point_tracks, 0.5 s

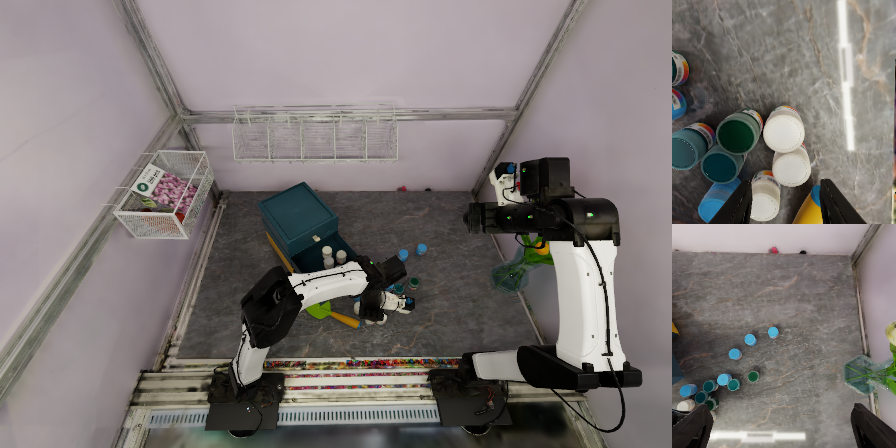R 359 -14 656, -2 -1 100, 100 -2 2, 89. L 117 265 835, 18 63 76, -16 78 -61, 47. Camera 891, 1 -62 -78
0: (521.2, 217.5, 0.536)
1: (463.7, 218.3, 0.655)
2: (509.1, 217.5, 0.657)
10: (371.0, 294.1, 0.744)
11: (373.5, 322.2, 0.815)
12: (375.2, 300.8, 0.855)

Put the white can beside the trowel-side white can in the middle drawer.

0: (521.1, 217.5, 0.536)
1: (463.7, 218.3, 0.655)
2: (509.1, 217.6, 0.657)
10: (368.3, 301.0, 0.775)
11: (370.0, 328.3, 0.844)
12: (371.7, 307.2, 0.886)
